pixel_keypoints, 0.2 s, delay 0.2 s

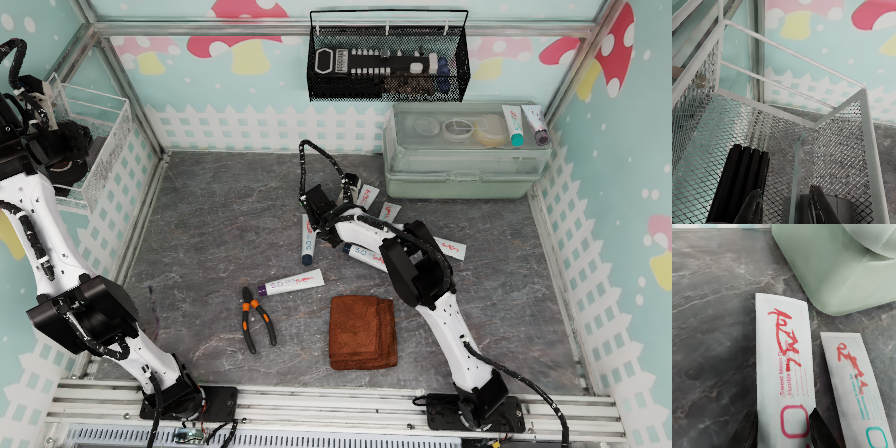R 60 -34 1136, 41 -25 88, 91 20 -37, 29. L -506 -175 808, -5 -42 91, 99 -16 -3, 23. Camera 970, 0 -56 -83

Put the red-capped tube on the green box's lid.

R504495500516477497528481501 L206390500254363500230369500
